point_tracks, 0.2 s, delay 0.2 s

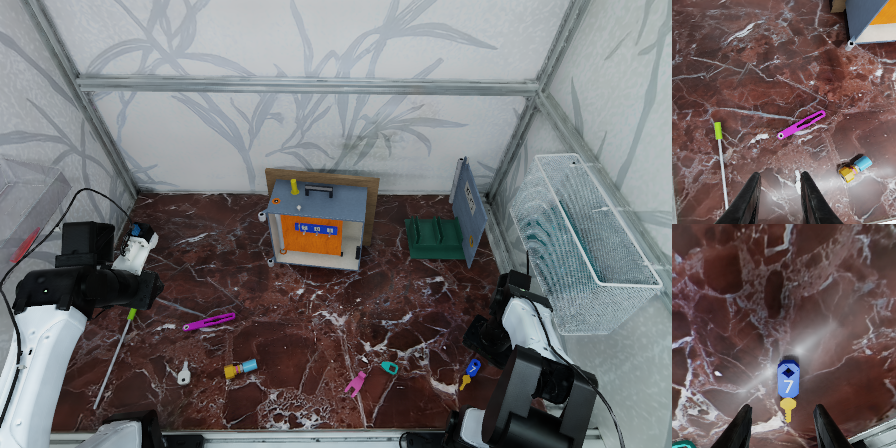R 326 292 865, 1 61 79, 78 49 -40, 41. L -365 124 760, 7 15 99, 98 16 -10, 29. Camera 902, 2 -65 -76
0: (498.2, 333.2, 0.770)
1: (468.6, 345.5, 0.877)
2: (493.9, 362.6, 0.853)
10: (111.9, 287.3, 0.641)
11: (162.9, 288.7, 0.757)
12: (139.5, 284.4, 0.762)

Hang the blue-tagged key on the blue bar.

0: (496.7, 337.5, 0.768)
1: (466.5, 351.5, 0.872)
2: (492.2, 369.2, 0.846)
10: (111.8, 287.3, 0.641)
11: (162.7, 288.7, 0.757)
12: (139.6, 284.4, 0.762)
